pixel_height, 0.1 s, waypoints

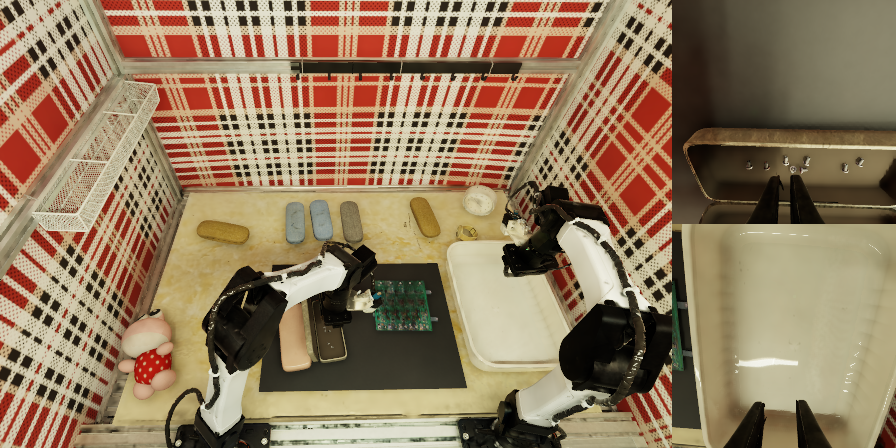R 431 720 452, -2 99 16, 99 0 11, 20. L 0 849 389, -9 100 -1, 17 1 -99, 9. Camera 895, 1 77 64, 100 -1 0

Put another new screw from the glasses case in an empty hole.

R512271175500500499501 L331319046499500498499
